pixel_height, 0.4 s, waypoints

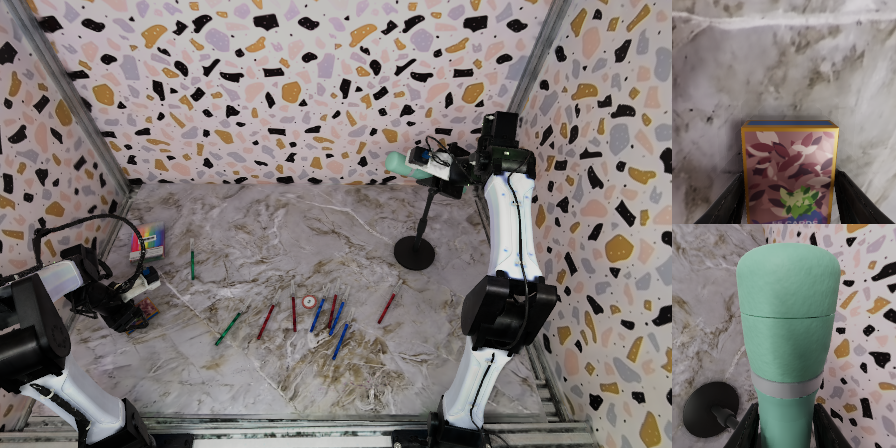R 203 558 621, -55 58 60, 23 -58 78, 37. L -488 861 422, 18 97 16, 73 -2 -69, 63. Camera 877, 1 76 64, 100 -1 0

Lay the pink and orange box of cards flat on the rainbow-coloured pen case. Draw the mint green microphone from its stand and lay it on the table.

R424173318500499500490 L136315017500500499489
